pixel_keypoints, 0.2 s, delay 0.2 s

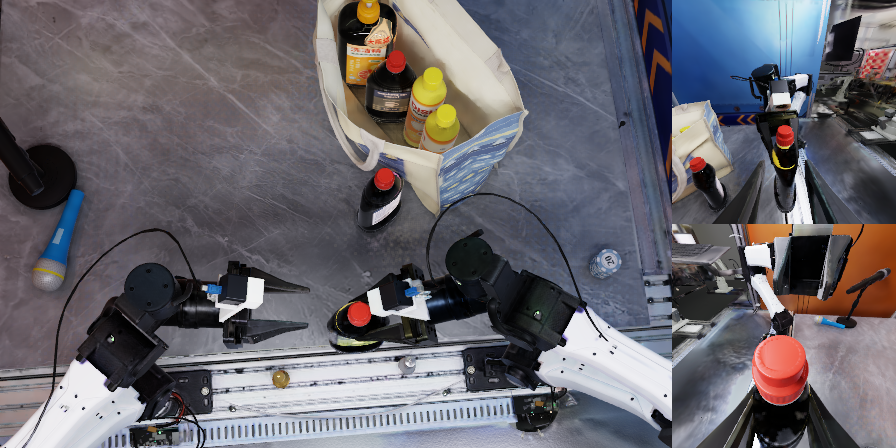R 36 128 1112, -93 26 27, -18 -94 28, 40. L -48 105 1045, 100 4 2, -3 96 -28, 42. Camera 1376, 0 -27 -96

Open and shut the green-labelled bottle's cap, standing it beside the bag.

R612611500528653505525631495 L380619500474664498476586498
